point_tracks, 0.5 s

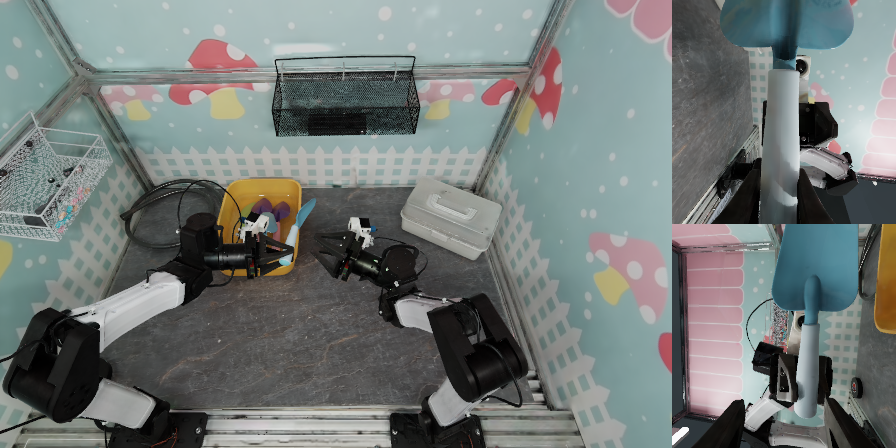R -37 46 771, -92 -39 8, -18 58 79, 55. L -109 68 774, 98 -2 19, 13 -62 -77, 24. Camera 887, 0 -62 -78
0: (369.3, 266.4, 0.762)
1: (321.8, 235.3, 0.742)
2: (317.1, 253.5, 0.801)
10: (231.1, 256.6, 0.751)
11: (287.2, 248.9, 0.757)
12: (286.7, 260.0, 0.791)

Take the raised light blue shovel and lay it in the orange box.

0: (387.4, 275.8, 0.761)
1: (339.6, 246.4, 0.740)
2: (333.6, 264.4, 0.799)
10: (226.8, 247.1, 0.761)
11: (279.4, 250.7, 0.816)
12: (276.0, 254.3, 0.830)
